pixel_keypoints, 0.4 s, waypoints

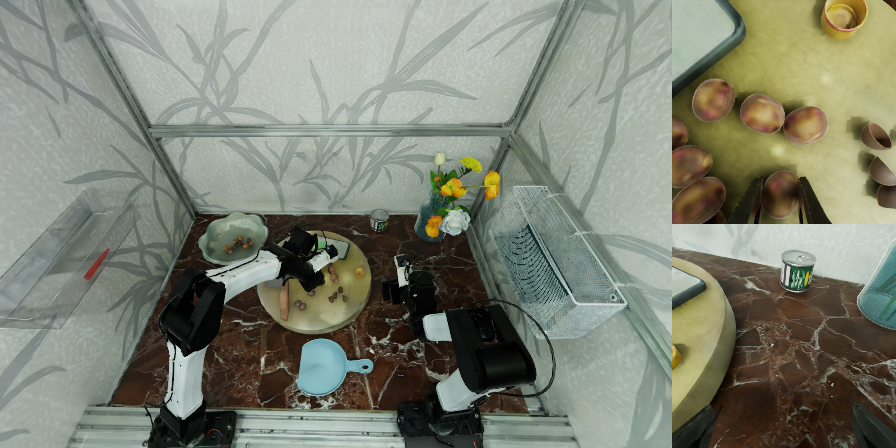R 199 168 931, -14 -33 93, 97 -23 6, 97. L -53 179 944, 43 40 81, 54 61 -58, 25. Camera 888, -2 -66 -75

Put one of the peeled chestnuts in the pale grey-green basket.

R576610500 L461553455485576463479564457
